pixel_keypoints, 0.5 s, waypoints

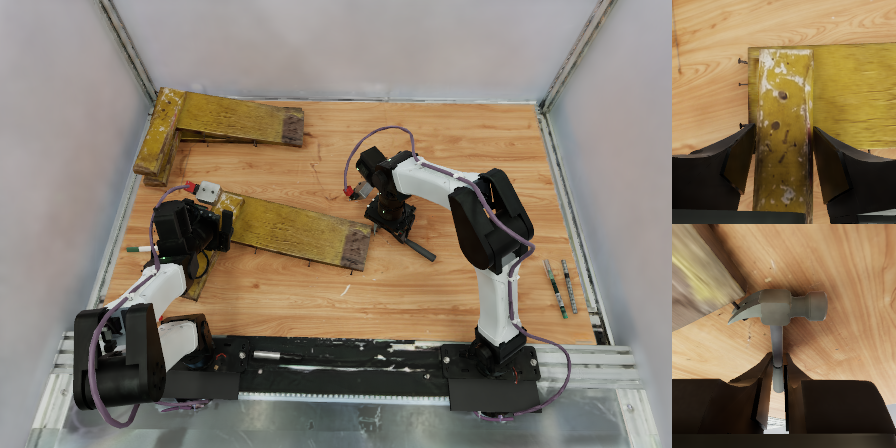R 157 29 1029, 5 46 89, 60 -72 34, 10. L -280 3 1001, 20 -47 86, 96 26 -8, 58. Camera 934, -1 -48 -88

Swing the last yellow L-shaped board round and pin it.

R570472509564515507565505506 L358555505388523512374517508
